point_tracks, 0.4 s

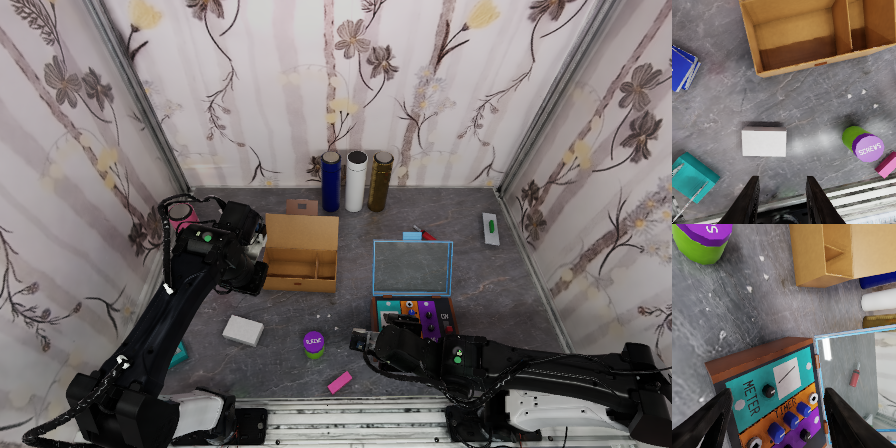R 114 248 762, -30 -3 95, 18 -98 2, 71. L -191 134 749, 5 41 91, 97 21 -14, 35. Camera 882, 1 -62 -78
0: (413.0, 354.1, 0.648)
1: (382.3, 352.4, 0.762)
2: (389.3, 313.1, 0.763)
10: (233.8, 267.8, 0.640)
11: (262.6, 286.5, 0.745)
12: (239.7, 280.8, 0.753)

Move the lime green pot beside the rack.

0: (363.7, 382.1, 0.664)
1: (327.4, 360.0, 0.768)
2: (355.5, 331.5, 0.774)
10: (233.8, 267.9, 0.640)
11: (262.6, 286.5, 0.745)
12: (239.8, 280.8, 0.753)
